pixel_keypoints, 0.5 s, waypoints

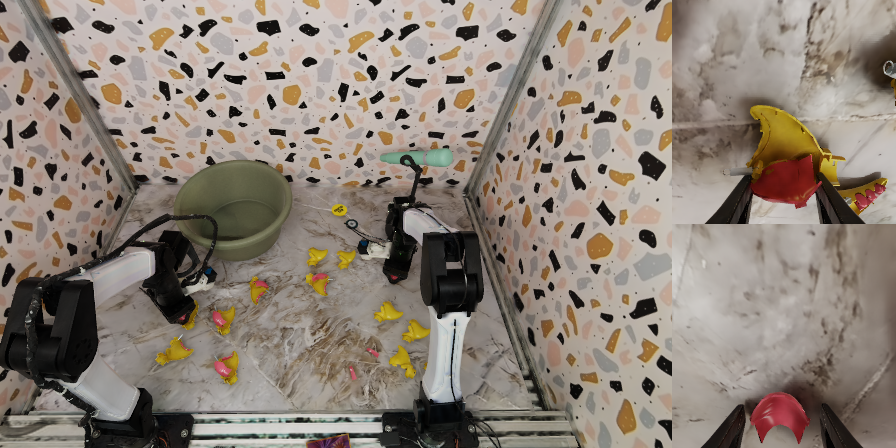R 169 139 1018, -3 66 75, 32 -70 64, 53. L -397 227 895, -10 68 73, 72 55 -41, 44. Camera 876, 3 -65 -76

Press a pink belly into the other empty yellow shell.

R566534500556589498561556503 L317590482332635492327629469
